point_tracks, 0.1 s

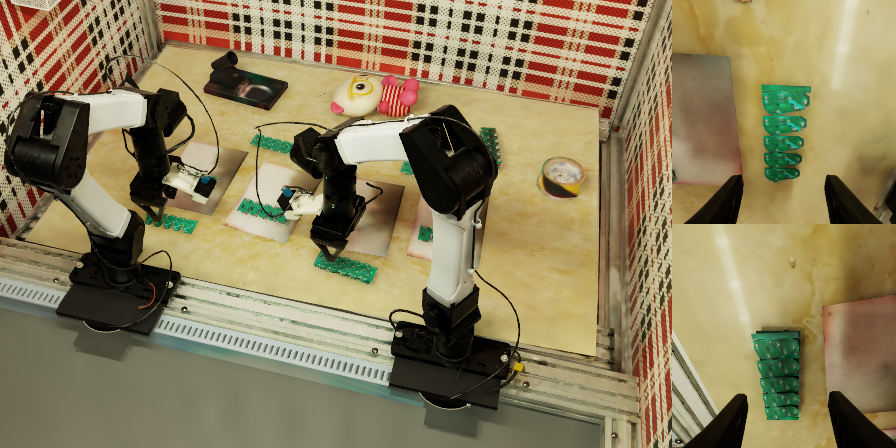R 4 37 1341, -2 69 73, 38 -67 64, 58. L -341 -39 1418, -1 68 73, -24 71 -66, 58. Camera 1068, 0 -68 -73
0: (339.3, 197.8, 1.254)
1: (329.9, 258.2, 1.316)
2: (345.8, 229.7, 1.366)
10: (152.6, 158.8, 1.330)
11: (155.5, 218.0, 1.392)
12: (171.3, 190.8, 1.443)

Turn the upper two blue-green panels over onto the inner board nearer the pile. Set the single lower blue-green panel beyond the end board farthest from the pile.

0: (343.3, 200.1, 1.242)
1: (335.7, 261.2, 1.304)
2: (351.6, 231.8, 1.354)
10: (152.5, 158.8, 1.330)
11: (155.5, 218.1, 1.392)
12: (171.3, 190.8, 1.443)
